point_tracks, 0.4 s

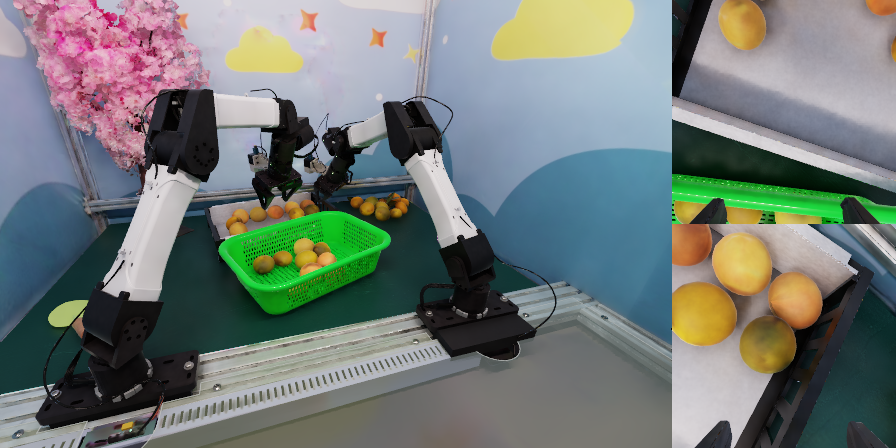R -37 -100 1044, -34 56 76, 55 -53 64, 63. L -164 -62 817, -25 70 67, 68 -37 64, 67. Camera 432, 0 -91 -40
0: (337.3, 170.8, 0.953)
1: (318.0, 200.7, 1.017)
2: (332.0, 189.3, 1.071)
10: (280.8, 163.7, 0.737)
11: (287.8, 196.0, 0.845)
12: (261.7, 206.3, 0.789)

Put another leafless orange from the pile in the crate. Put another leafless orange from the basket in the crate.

0: (358.3, 160.0, 0.955)
1: (339.8, 193.1, 1.012)
2: (352.0, 182.3, 1.069)
10: (303.9, 173.2, 0.703)
11: (308.5, 206.2, 0.810)
12: (280.8, 215.7, 0.757)
